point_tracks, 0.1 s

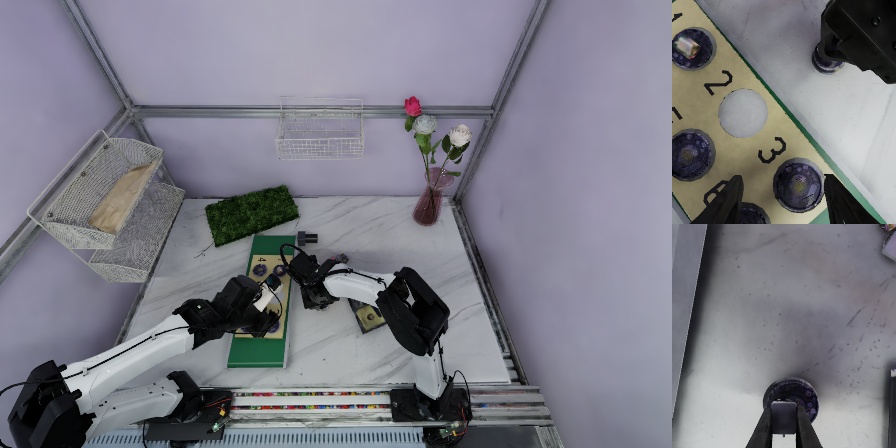R -52 230 923, -8 40 91, 96 -20 17, 15. L -187 245 828, 35 21 91, 76 51 -40, 57. Camera 897, 0 -63 -77
0: (320.4, 291.0, 0.813)
1: (313.6, 299.9, 0.920)
2: (324.7, 297.1, 0.926)
10: (240.7, 315.7, 0.719)
11: (277.9, 321.3, 0.813)
12: (259.2, 304.0, 0.844)

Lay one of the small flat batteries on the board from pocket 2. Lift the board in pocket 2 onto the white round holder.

0: (321.0, 292.7, 0.814)
1: (315.5, 301.2, 0.922)
2: (325.1, 298.8, 0.927)
10: (240.6, 315.6, 0.718)
11: (278.0, 321.4, 0.812)
12: (259.1, 303.9, 0.844)
